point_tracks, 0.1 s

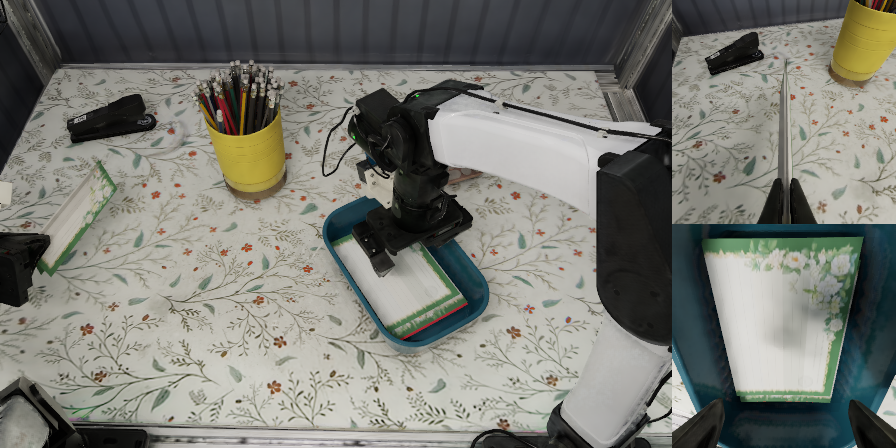R 98 40 714, 3 59 81, 87 -41 27, 89. L -383 24 679, 25 -38 89, 96 22 -18, 4. Camera 704, -2 -58 -82
0: (417.1, 198.0, 0.617)
1: (374.2, 270.9, 0.700)
2: (441.4, 236.8, 0.729)
10: (-46.2, 288.2, 0.572)
11: (45.4, 244.5, 0.676)
12: (29.6, 240.4, 0.681)

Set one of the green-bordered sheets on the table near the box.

0: (417.1, 198.0, 0.617)
1: (374.0, 271.0, 0.700)
2: (441.6, 236.7, 0.729)
10: (-46.0, 288.2, 0.571)
11: (44.3, 243.3, 0.675)
12: (30.9, 239.8, 0.679)
